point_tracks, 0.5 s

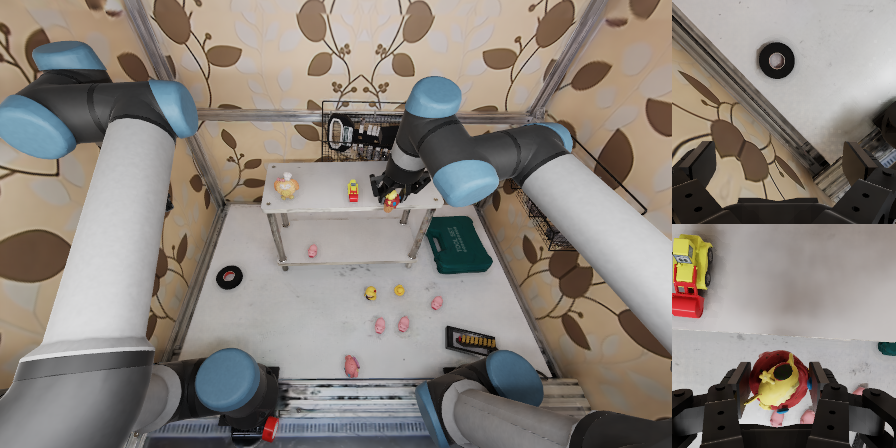R 138 -66 673, -4 44 90, 99 -8 8, 40. L -405 -60 628, -1 66 75, 73 52 -45, 85. Camera 880, 1 -65 -76
0: (405.2, 166.6, 0.565)
1: (380.3, 198.1, 0.670)
2: (404.0, 196.4, 0.675)
10: (129.8, 153.1, 0.538)
11: (169.6, 209.2, 0.605)
12: (149.3, 187.4, 0.652)

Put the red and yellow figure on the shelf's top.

0: (406.9, 159.6, 0.562)
1: (389.2, 191.9, 0.669)
2: (397.3, 191.2, 0.670)
